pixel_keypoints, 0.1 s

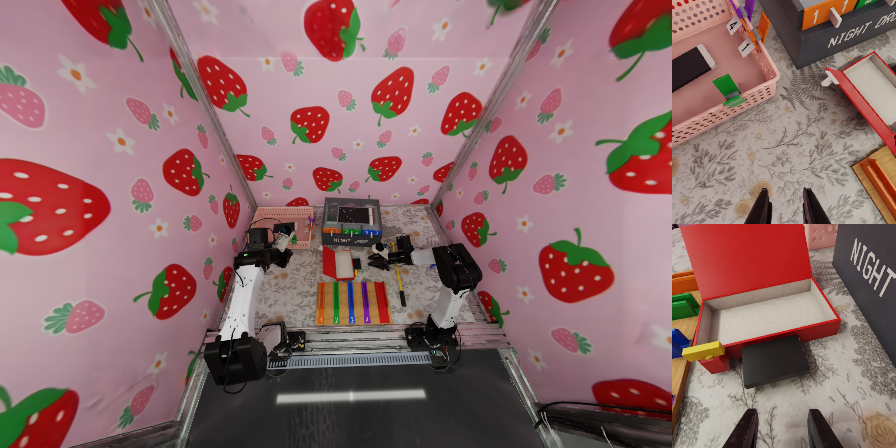R 173 186 947, -91 19 38, 15 -70 70, 35. L -201 121 788, 30 5 95, 88 37 -29, 22. Camera 893, 0 -63 -77

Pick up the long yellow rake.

R563551475539560505541552496 L434548500458547498447539502
